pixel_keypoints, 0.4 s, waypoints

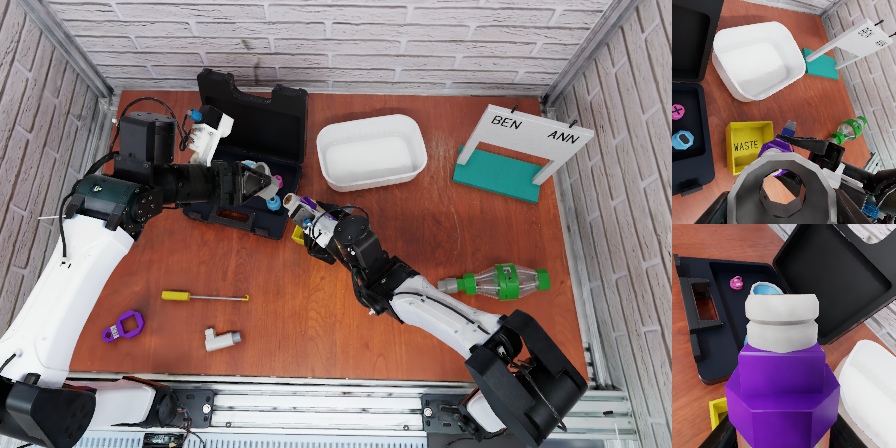R -44 -16 828, -56 -50 66, 60 -79 -9, 46. L -143 -75 704, 70 -13 70, 71 12 -69, 61. Camera 911, 1 -34 -94

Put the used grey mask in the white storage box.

R535595475497548481501535484 L401414576461407599446403551
